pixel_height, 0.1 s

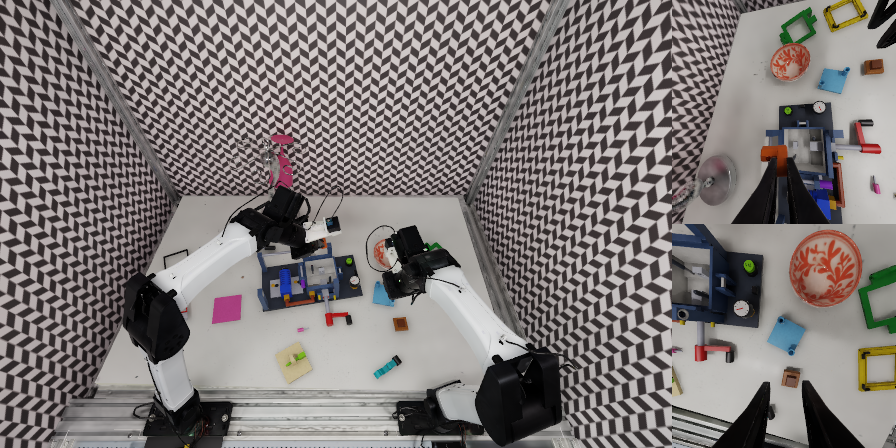R 154 741 388, -11 94 31, 96 3 27, 35. L -50 685 493, 55 77 33, 18 28 -94, 9. Camera 880, -1 77 63, 100 1 0

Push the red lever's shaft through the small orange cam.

R382287120516511505499 L320253160483497515491
